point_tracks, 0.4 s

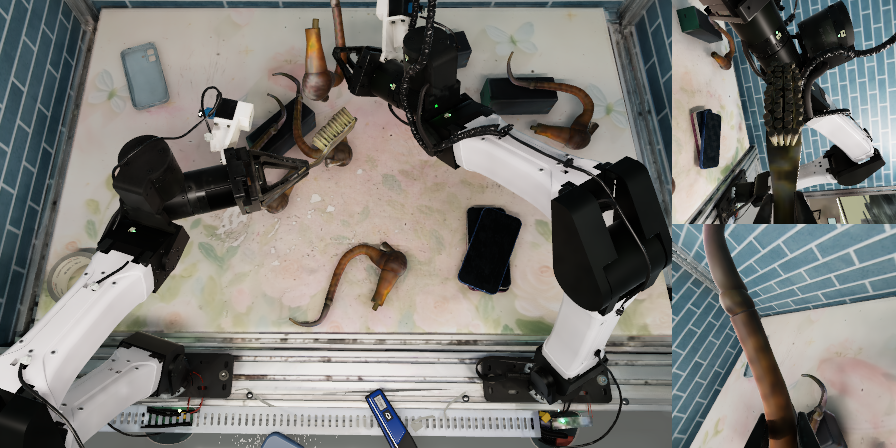R 12 -268 767, -67 -55 49, 67 -17 72, 17. L -48 -72 642, 96 -23 14, 9 -19 -98, 14. Camera 843, -1 -34 -94
0: (399.6, 85.5, 0.708)
1: (335.6, 53.1, 0.754)
2: (351.2, 55.0, 0.781)
10: (208.7, 190.0, 0.626)
11: (299.8, 165.8, 0.626)
12: (299.3, 173.5, 0.659)

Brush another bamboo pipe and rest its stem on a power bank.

0: (388.0, 128.9, 0.668)
1: (349.9, 64.0, 0.707)
2: (354.4, 71.4, 0.724)
10: (196.3, 197.7, 0.586)
11: (291.7, 168.9, 0.579)
12: (294.4, 176.9, 0.597)
